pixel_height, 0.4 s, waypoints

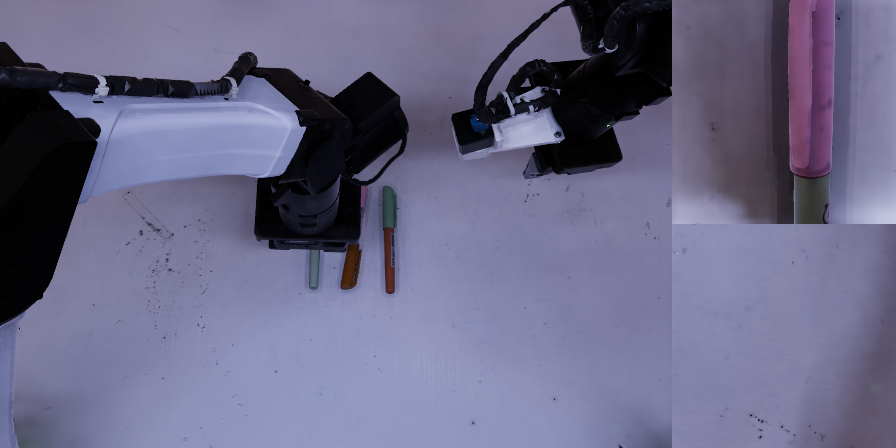R 194 564 442, -23 94 25, -22 -30 93, 37. L -29 660 398, -4 98 22, 100 4 -1, 31. Camera 695, 0 85 53, 100 0 0

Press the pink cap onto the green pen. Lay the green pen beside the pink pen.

R528151131499499500499 L310207115513500486501
